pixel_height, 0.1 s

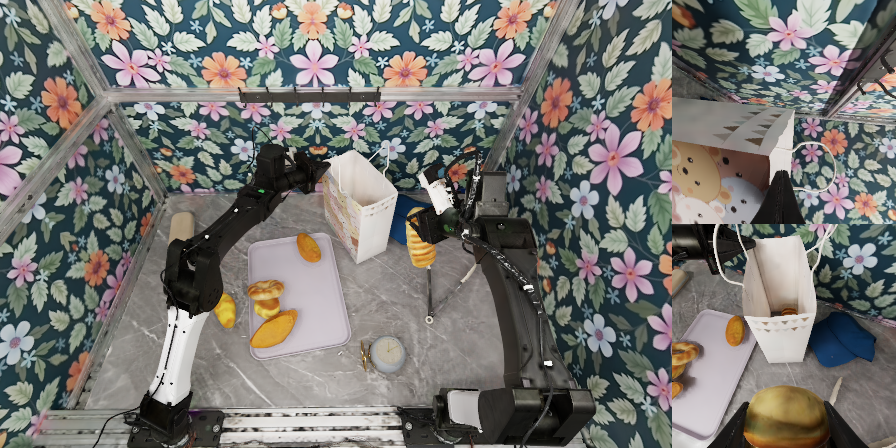R 189 563 484, -40 61 68, 88 5 47, 50. L -29 620 724, 77 16 62, 13 -99 9, 0. Camera 893, 0 77 63, 100 0 0

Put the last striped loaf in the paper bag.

R414186392529494509493 L326167263498499501500
